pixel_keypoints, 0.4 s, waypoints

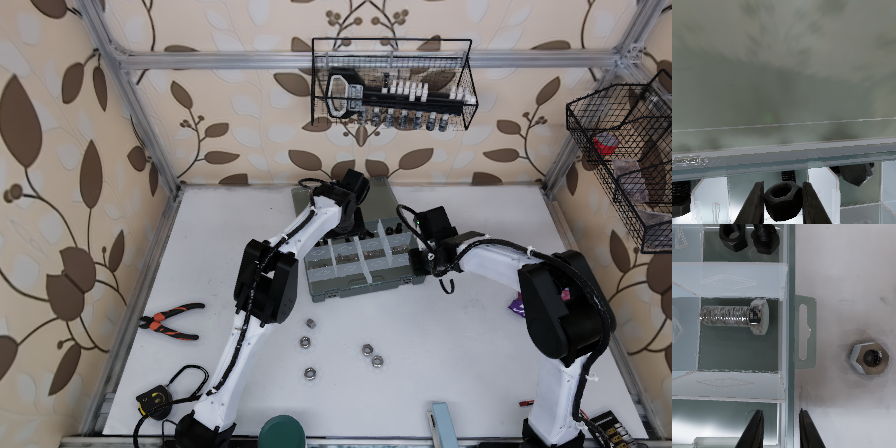R 216 99 1009, -8 19 98, 98 -16 11, 22. L 22 21 1066, 6 28 96, 98 -21 0, 24. Camera 889, -1 -63 -77

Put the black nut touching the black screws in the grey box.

R601550500578559501591555500 L506493500512512500504514500
